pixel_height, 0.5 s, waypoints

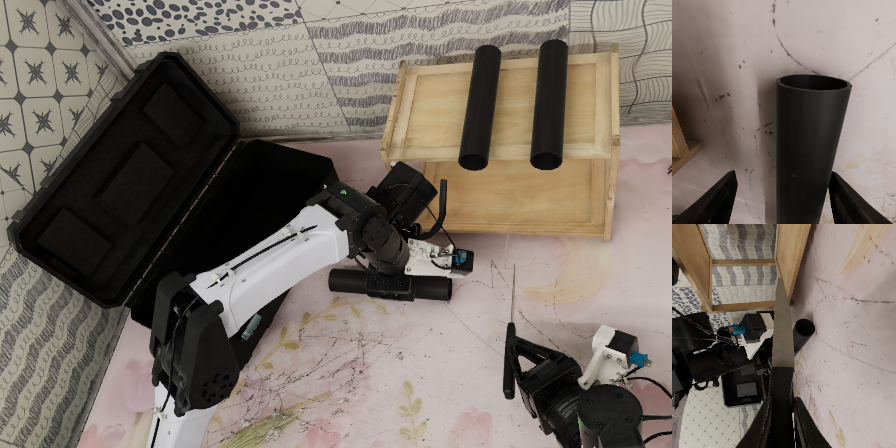R 1 765 295, -45 23 86, 9 97 -21, 18. L -146 823 464, 5 98 19, -22 20 -96, 68. Camera 866, -25 79 56, 95 30 0

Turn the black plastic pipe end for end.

R518351102500500500482 L406284027494501502501
